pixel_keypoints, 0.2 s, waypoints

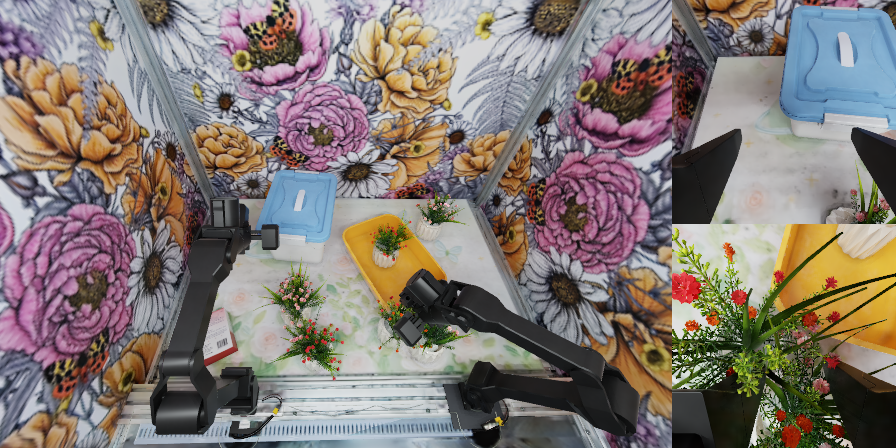R 215 242 778, -18 30 94, 75 -58 33, 44. L -238 23 772, -3 -14 99, 100 0 3, 86. Camera 882, 2 -65 -76

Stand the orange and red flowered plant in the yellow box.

R600629500571640502584621498 L399526500
